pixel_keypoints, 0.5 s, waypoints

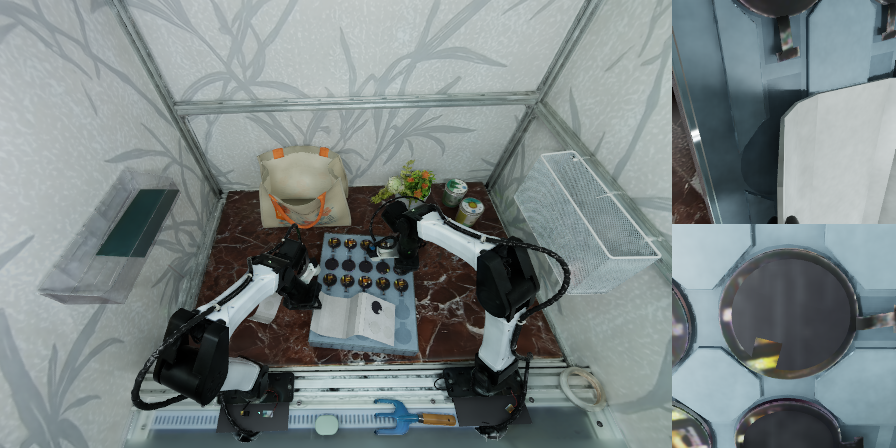R 212 132 897, 4 61 79, 10 -79 60, 44. L -53 237 816, 51 58 64, 84 -20 -50, 1. Camera 881, -3 -60 -80

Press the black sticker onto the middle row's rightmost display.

R572529495566565509566554484 L457594501484622502480622497
